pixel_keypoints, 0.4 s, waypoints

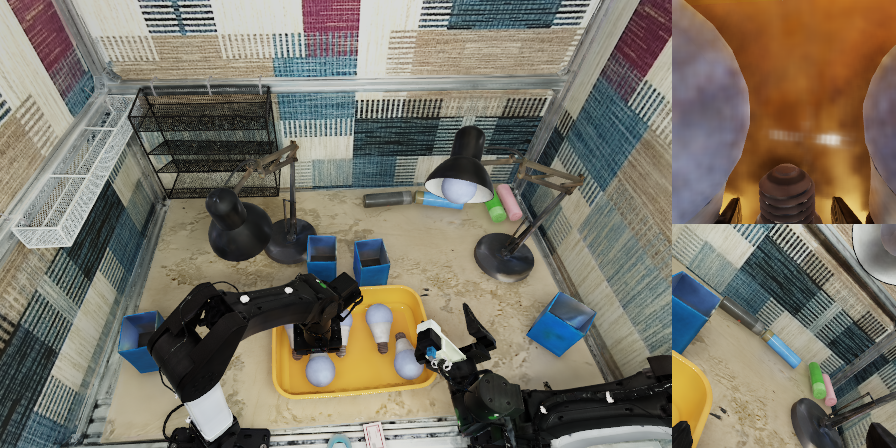R 215 187 749, -7 -75 66, 75 -48 -46, 89. L -42 288 886, -3 64 77, 100 -5 8, 45. Camera 886, 0 -65 -76

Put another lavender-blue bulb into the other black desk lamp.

R627736500585658502636626498 L481651501491684499477685503
